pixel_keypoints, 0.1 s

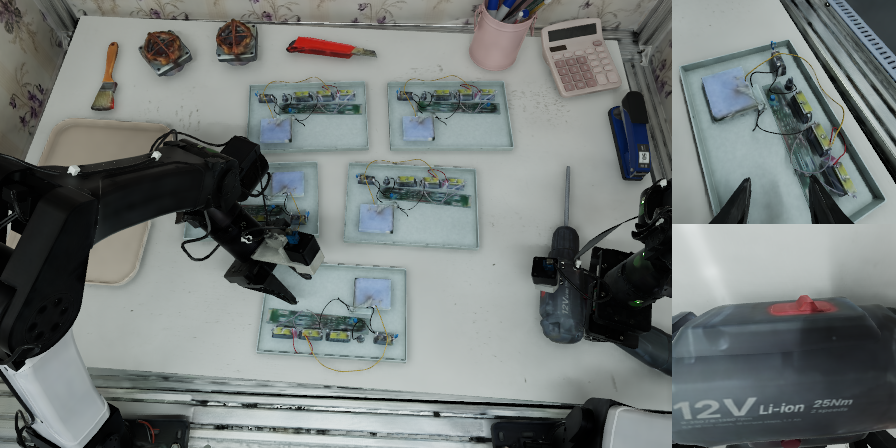R 375 121 699, 1 42 91, 29 -87 40, 86. L -56 90 693, 62 66 41, -46 74 -49, 39. Camera 718, -1 -42 -91

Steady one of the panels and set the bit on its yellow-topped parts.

R810577470760650487763585464 L404514510458605522465585496
